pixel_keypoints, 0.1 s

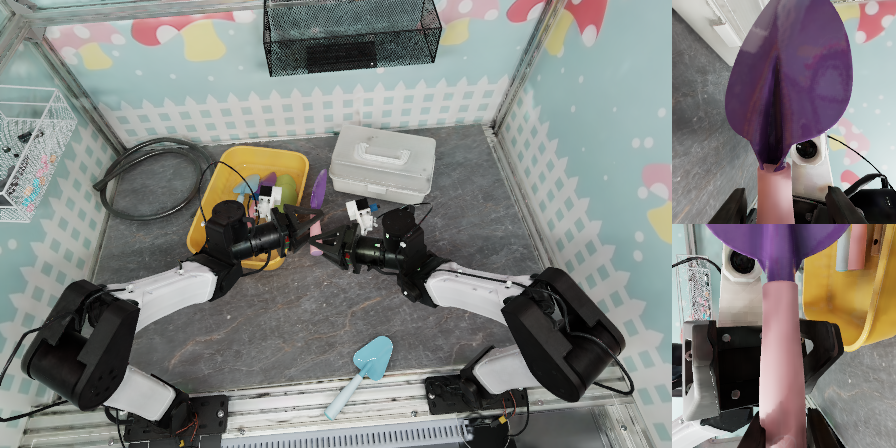R -37 40 756, -95 -12 30, 20 52 83, 24. L -42 -3 775, 90 -28 35, 16 -53 -83, 47. Camera 845, -2 -52 -85

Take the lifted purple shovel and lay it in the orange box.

R539542500480525513483533487 L427518504483478509479501502
